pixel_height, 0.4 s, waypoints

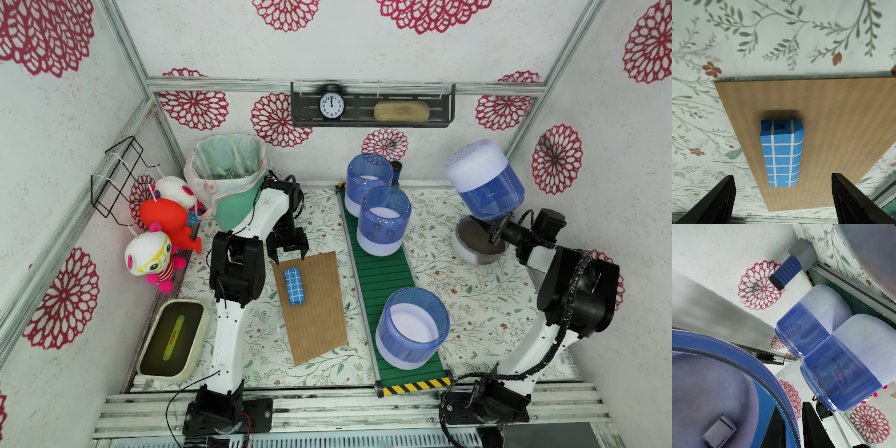R 432 704 600, -71 13 69, -39 74 -54, 10. L -118 804 506, 6 98 -20, 97 -1 22, 69. Camera 888, 2 78 62, 100 -2 0

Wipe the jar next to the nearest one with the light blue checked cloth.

R476216184500499500490 L290258084500500500501
